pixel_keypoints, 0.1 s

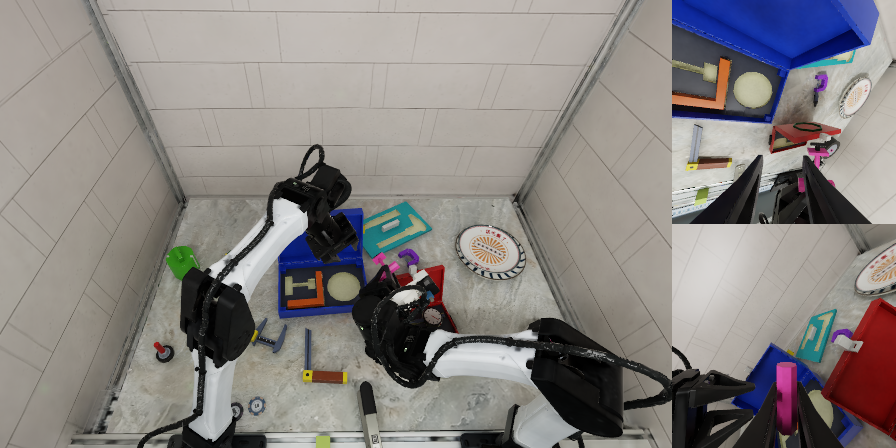R 114 110 804, 17 -66 73, 58 67 47, 18. L 21 64 841, 40 47 78, 81 -58 -6, 41. Camera 886, 1 -65 -76

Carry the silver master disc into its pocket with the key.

R563646492567576504575590493 L487505500520529500497553500
